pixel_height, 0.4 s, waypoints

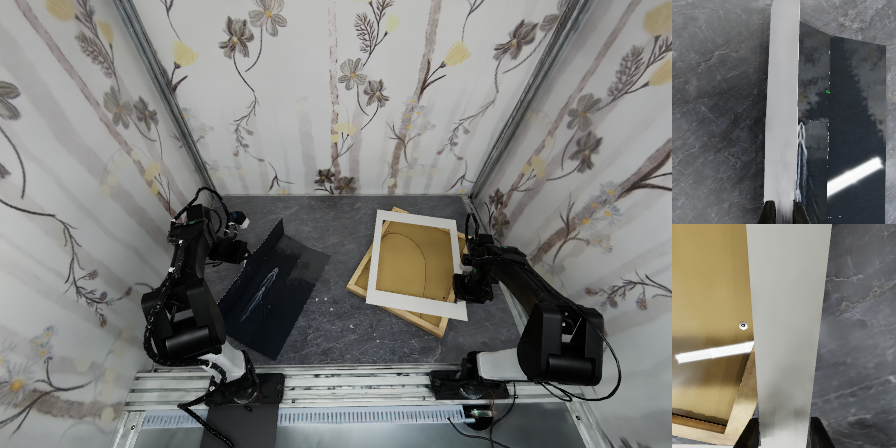R 400 796 363, 1 100 0, 98 -1 -19, 24. L -271 724 474, 37 85 37, 91 -25 -34, 9. Camera 880, 1 77 64, 100 -1 0

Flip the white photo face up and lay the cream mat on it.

R462299085500501500496 L247263094497504487491
